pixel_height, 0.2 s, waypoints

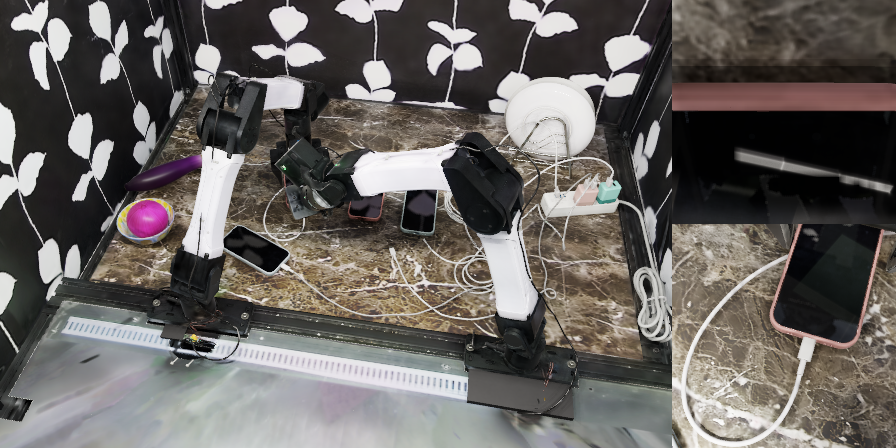R -68 900 899, -26 73 63, 92 0 39, 33. L -90 1008 1079, 0 100 -1, 99 0 12, 90. Camera 1025, -1 74 68, 100 1 0

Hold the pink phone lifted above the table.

R306199125500500500501 L301178015500500501501
